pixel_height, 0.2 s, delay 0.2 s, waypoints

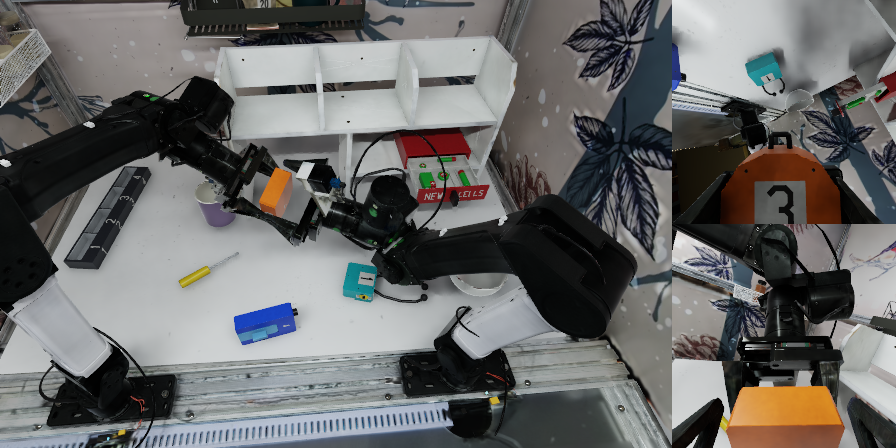R -98 441 451, -93 -19 31, 36 -31 88, 95. L -108 476 469, 77 63 -9, 36 -31 88, 70. Camera 712, 0 76 65, 100 1 0

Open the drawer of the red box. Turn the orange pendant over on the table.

R278193266500501499434 L276199236499500499459
